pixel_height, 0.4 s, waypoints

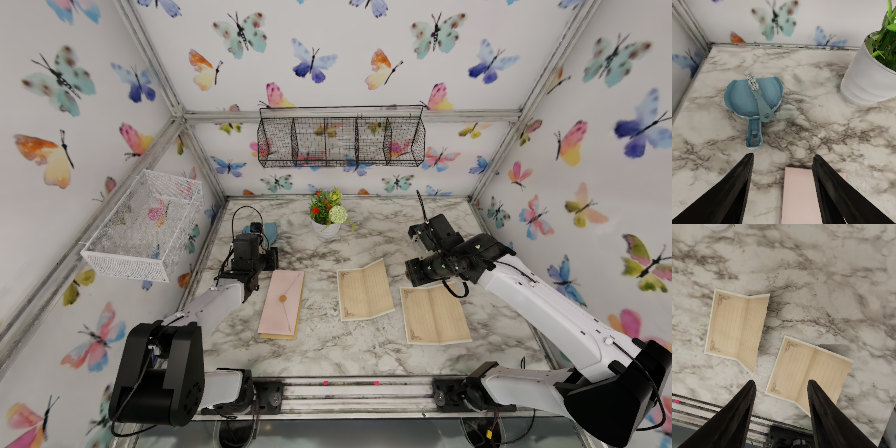R 229 606 323, -10 93 36, 96 -1 28, 52. L -234 679 434, -2 63 77, 100 1 2, 58. Camera 796, 0 77 63, 100 0 0

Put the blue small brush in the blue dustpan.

done
